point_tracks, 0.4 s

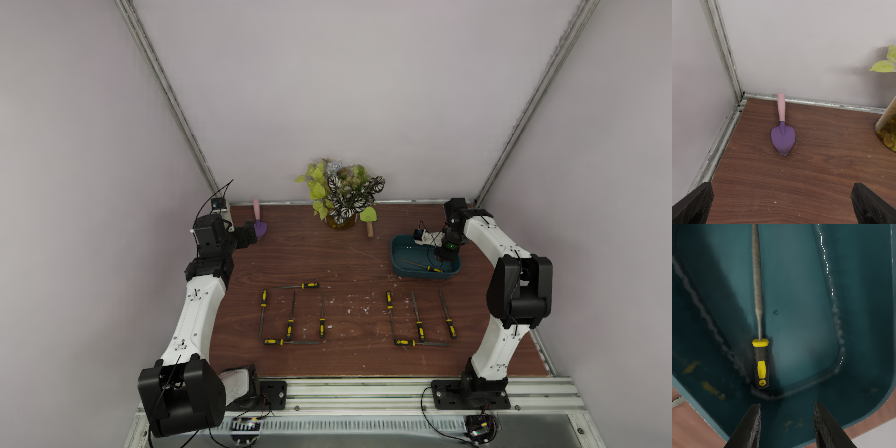R 368 106 951, 2 50 87, 41 -80 44, 38. L -307 6 818, -12 -39 91, 99 -13 8, 93. Camera 897, -2 -65 -76
0: (452.9, 239.0, 0.847)
1: (438.8, 261.4, 0.938)
2: (442.8, 247.5, 0.964)
10: (224.3, 244.4, 0.709)
11: (253.2, 223.6, 0.822)
12: (215.2, 228.5, 0.813)

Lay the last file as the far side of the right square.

0: (450.3, 241.7, 0.867)
1: (437.5, 264.5, 0.955)
2: (440.8, 252.3, 0.981)
10: (224.3, 244.4, 0.709)
11: (253.3, 223.7, 0.822)
12: (215.2, 228.5, 0.813)
